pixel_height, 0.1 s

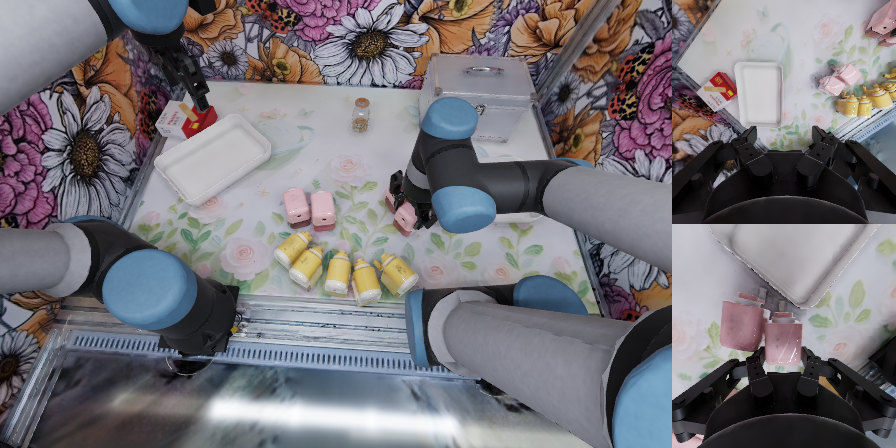R 169 619 354, -1 100 0, 62 1 -79, 56. L -264 385 469, -3 100 -1, 70 1 -71, 85. Camera 689, 0 88 47, 100 0 0

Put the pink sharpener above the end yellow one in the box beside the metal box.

R409214070500500500501 L188094304
